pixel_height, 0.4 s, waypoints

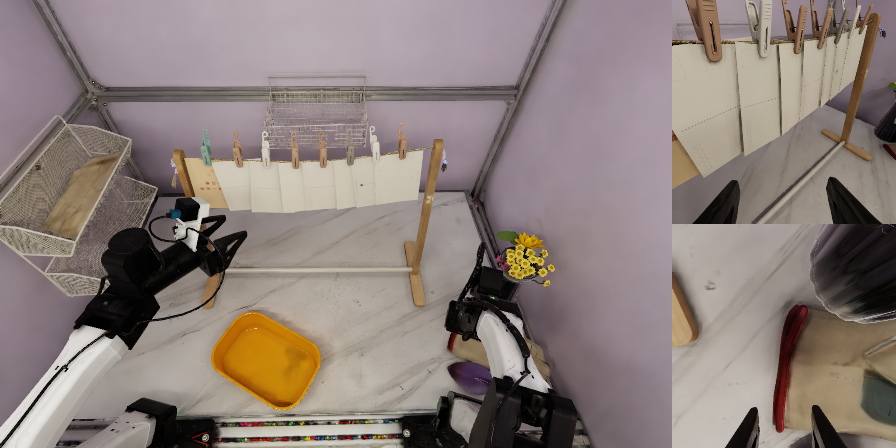R 318 818 350, 11 94 31, 94 0 -34, 36. L -208 538 428, 63 14 76, 77 -1 -64, 60. Camera 888, 0 77 63, 100 -1 0

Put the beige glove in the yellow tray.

R459321033500500500501 L230229350500500500499
